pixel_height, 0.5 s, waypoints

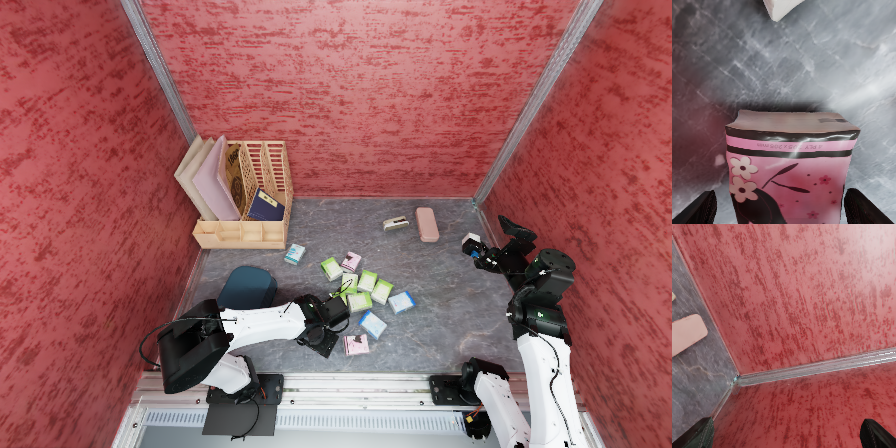R 393 540 418, -6 12 99, 29 -95 13, 82. L -56 853 245, 2 100 9, 87 3 -49, 72. Camera 879, 0 77 63, 100 0 0

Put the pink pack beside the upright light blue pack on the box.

R491232339500500500499 L320338019502500495501
